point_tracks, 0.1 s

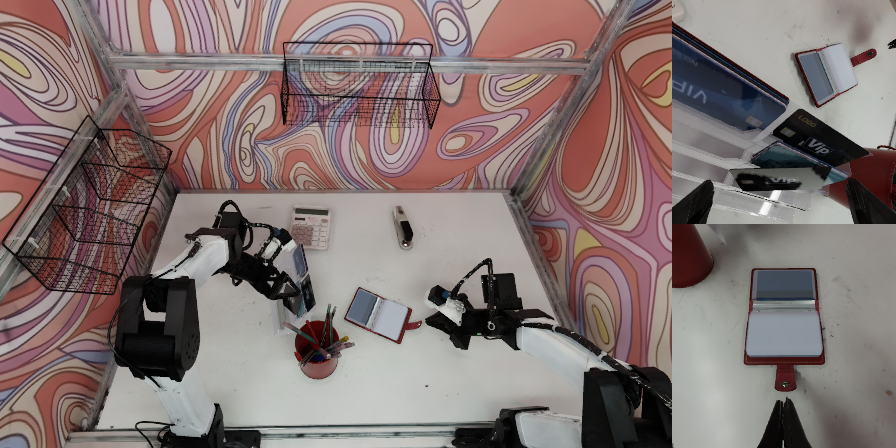R 225 232 866, -68 19 71, 42 -70 58, 0. L -121 146 889, 67 42 61, 56 24 -79, 93. Camera 891, 1 -63 -77
0: (479.4, 322.2, 0.781)
1: (429.9, 325.5, 0.861)
2: (432.2, 318.3, 0.872)
10: (245.6, 266.8, 0.816)
11: (297.2, 293.3, 0.844)
12: (276.0, 275.9, 0.934)

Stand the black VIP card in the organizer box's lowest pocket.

0: (479.4, 322.1, 0.780)
1: (429.9, 325.4, 0.860)
2: (432.2, 318.2, 0.872)
10: (245.9, 267.7, 0.815)
11: (296.5, 295.8, 0.845)
12: (274.4, 278.3, 0.933)
